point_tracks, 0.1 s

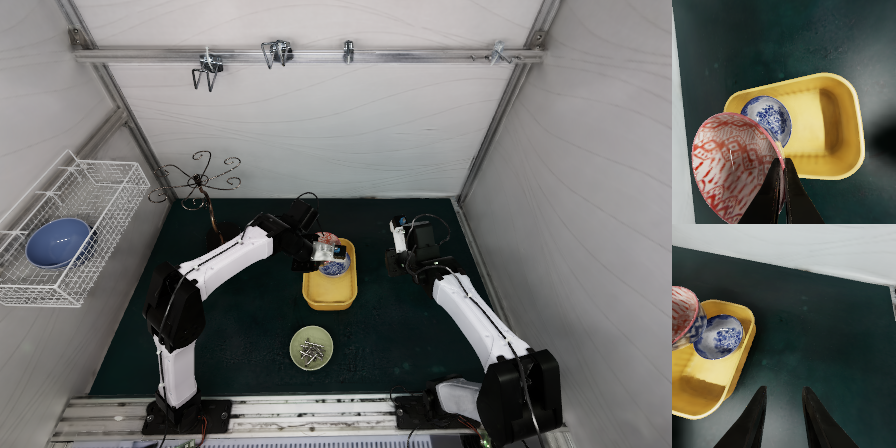R 165 90 856, -17 -4 98, 97 -18 17, 37. L -45 111 879, 44 42 80, -12 90 -41, 3. Camera 883, 1 -65 -76
0: (412.9, 262.9, 0.737)
1: (385.3, 257.9, 0.851)
2: (404.2, 254.0, 0.860)
10: (298.1, 247.5, 0.784)
11: (319.8, 266.2, 0.874)
12: (320.9, 258.5, 0.884)

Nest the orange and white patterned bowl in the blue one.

0: (412.9, 262.9, 0.737)
1: (385.1, 257.9, 0.851)
2: (404.4, 254.0, 0.860)
10: (302.1, 243.5, 0.774)
11: (325.3, 261.2, 0.865)
12: (326.4, 254.5, 0.872)
